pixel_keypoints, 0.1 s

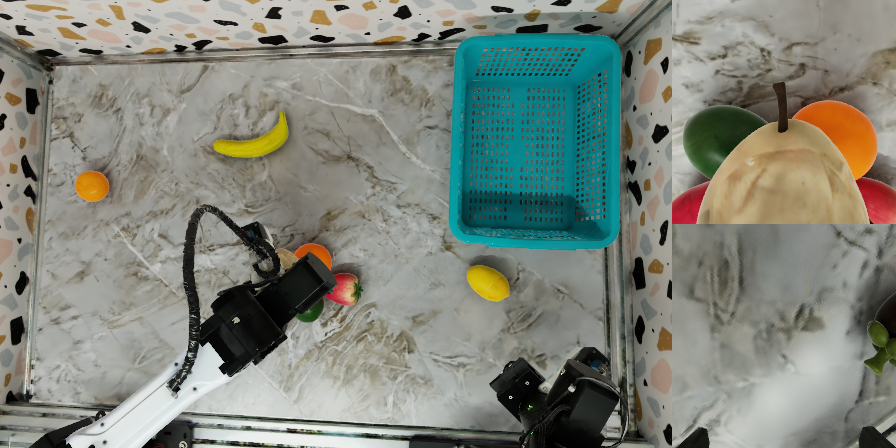R 309 256 710, 26 -6 96, 70 70 -14, 77. L -85 93 757, 3 -18 98, 92 -37 -9, 60. Camera 854, -12 -7 -99

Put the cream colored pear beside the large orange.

R722807486692710485729796485 L437620503466569504429591501
